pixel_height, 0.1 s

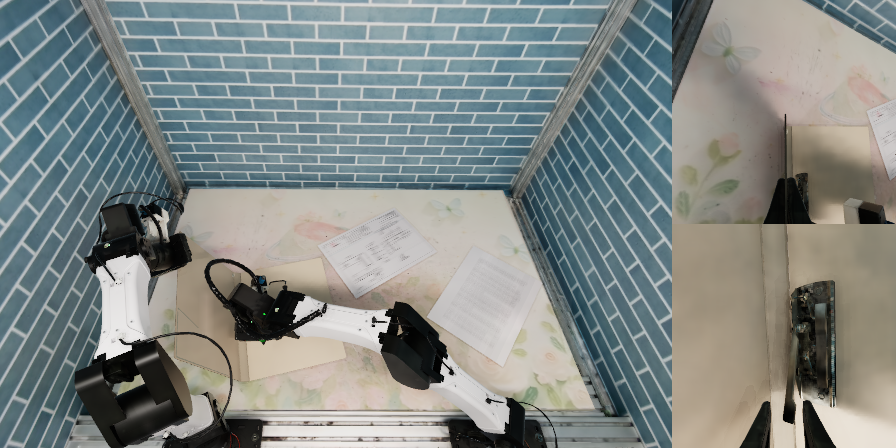R -205 850 358, -47 85 25, 88 43 19, 21. L -338 692 472, 15 78 61, 91 -34 22, 3. Camera 896, 1 78 63, 100 -1 0

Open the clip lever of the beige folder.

R249328048500500500501 L186253204500500500497
